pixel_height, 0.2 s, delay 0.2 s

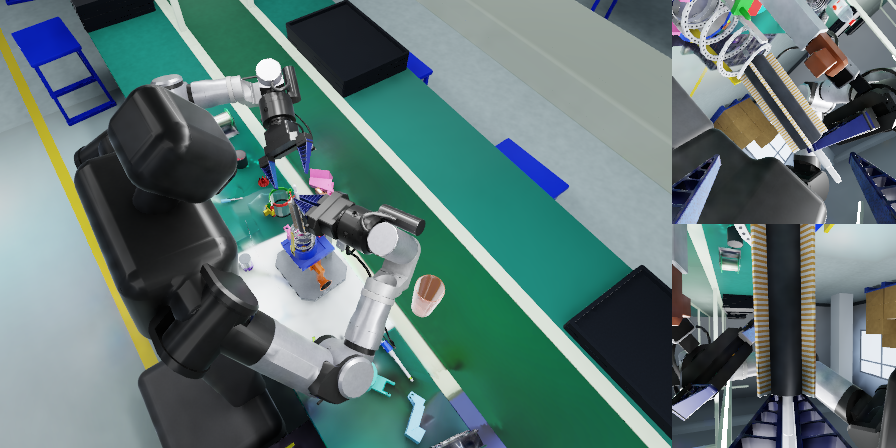R -88 848 604, -71 36 60, -64 2 -77, 10. L -114 873 689, 25 32 -91, 77 -63 -2, 102. Camera 1228, 0 84 53, 100 0 0

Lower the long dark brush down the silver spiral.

R299197391506501510490 L291178355500500500501
